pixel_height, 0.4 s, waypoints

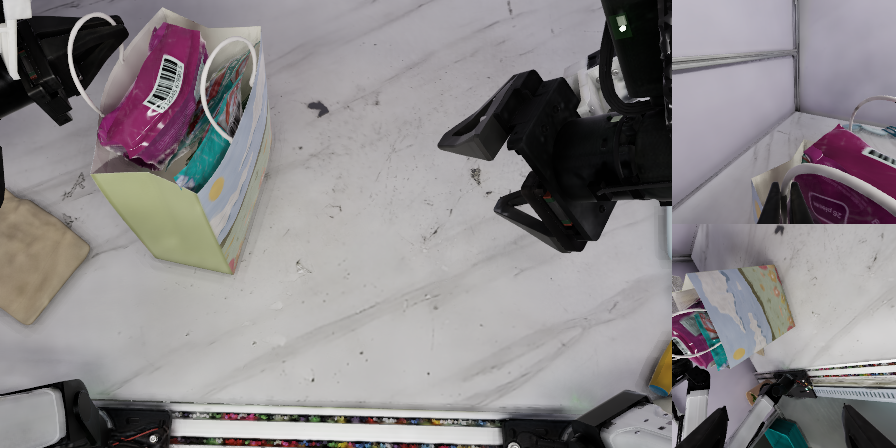R 117 441 207, -54 79 28, 64 61 -46, 76. L -218 476 374, 87 -4 49, 49 5 -87, 4. Camera 788, 0 94 35, 100 0 0

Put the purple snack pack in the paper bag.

R483172347500500500501 L111031312500500500499
